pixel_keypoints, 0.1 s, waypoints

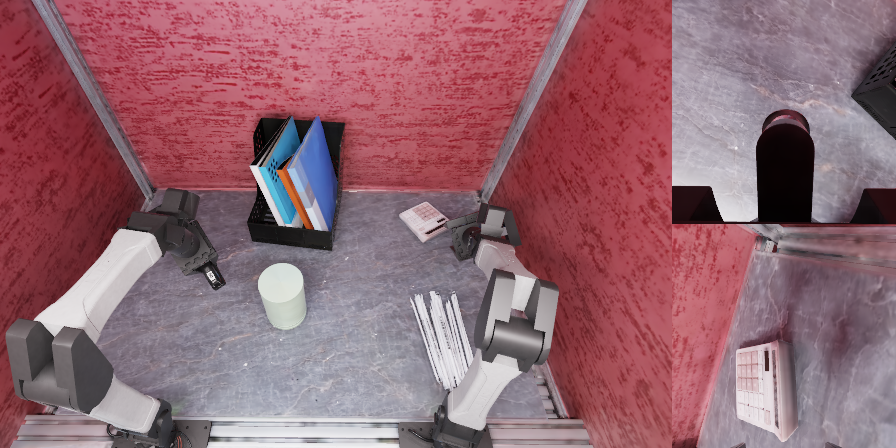R 322 36 998, 10 -14 98, 33 94 10, 62. L -311 104 853, -9 23 97, 82 -53 20, 30. Camera 887, 1 -64 -77

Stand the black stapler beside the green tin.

R613530548601494538611536542 L382519465403516468395523480
